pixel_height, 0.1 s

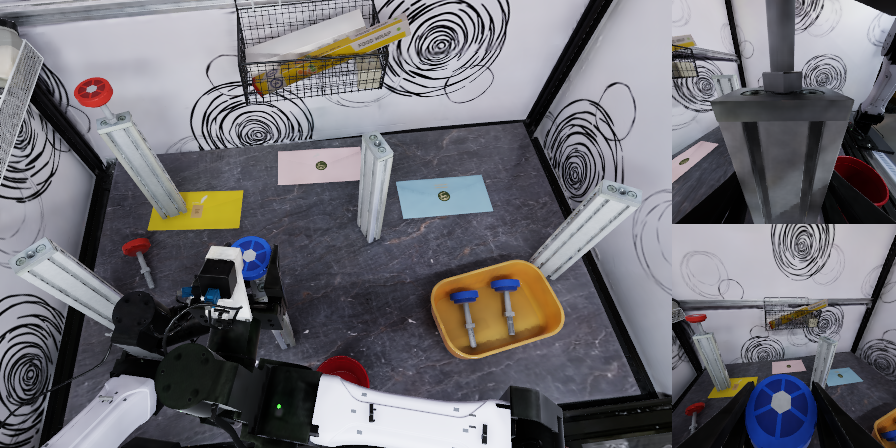R -118 483 234, 7 0 100, 100 0 -7, 58. L -115 626 232, 95 -3 32, 32 1 -95, 61. Camera 865, -1 87 50, 100 1 0

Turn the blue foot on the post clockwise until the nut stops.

R252256382500503500482 L270295236499500500478
